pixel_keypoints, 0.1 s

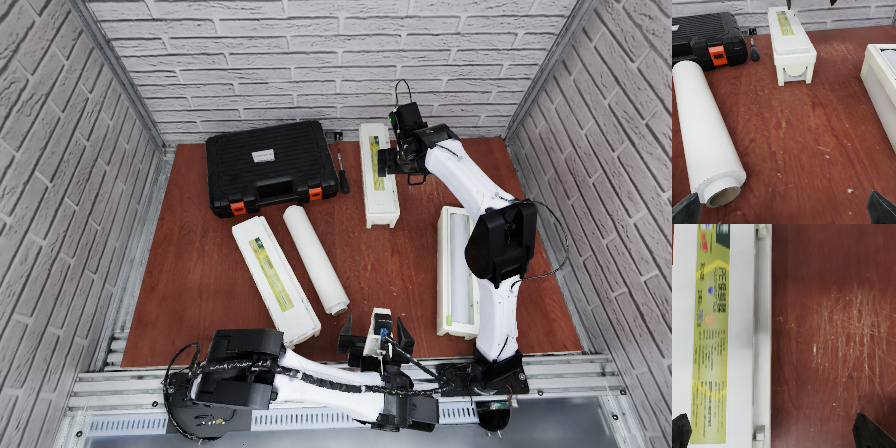R 175 -153 940, 1 3 100, 100 -4 -1, 97. L 81 206 738, 6 -63 78, 100 8 -1, 97. Camera 878, 1 -51 -86

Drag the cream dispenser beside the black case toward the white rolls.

R564397522532410519578408521 L540727500567649500510642500
